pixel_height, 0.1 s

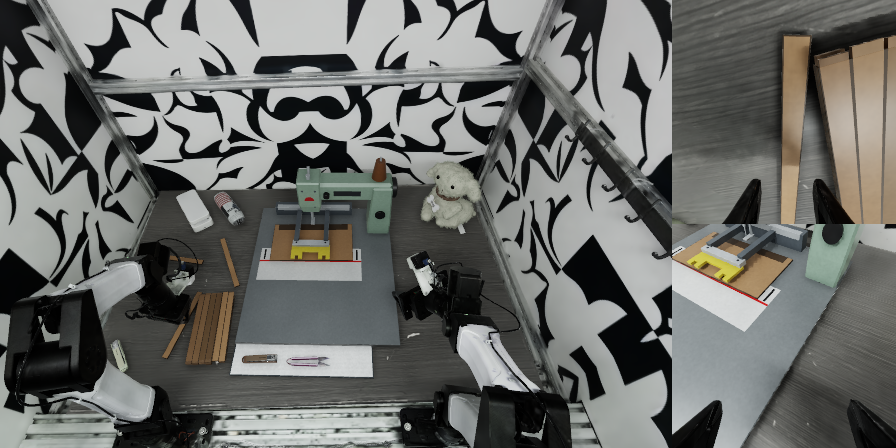R 176 770 430, -41 59 70, 87 0 50, 89. L -427 840 383, -2 100 3, 98 2 -21, 35. Camera 875, -1 77 64, 100 2 0

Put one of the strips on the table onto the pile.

R411287105500500500501 L180320022496502497501
